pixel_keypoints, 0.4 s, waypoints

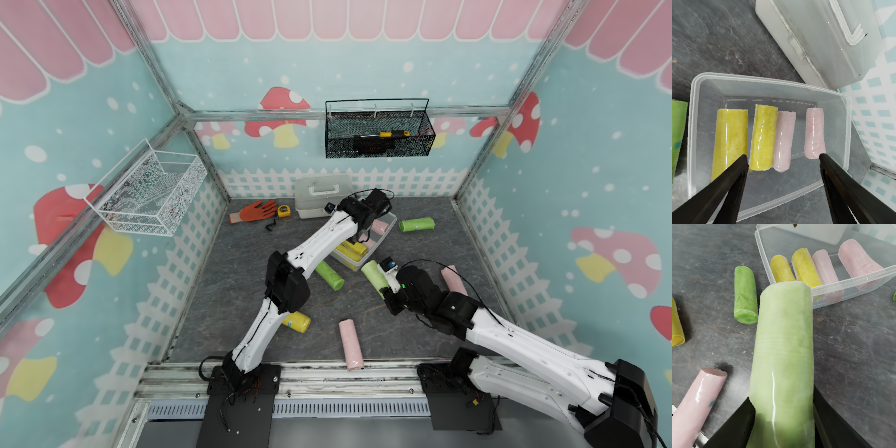R 153 201 695, -38 4 92, 83 -43 36, 37. L 59 9 809, -8 9 99, 54 -84 12, 73. Camera 797, 0 -62 -78

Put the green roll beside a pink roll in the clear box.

R574548537543554530552542526 L499521367504511395488553370
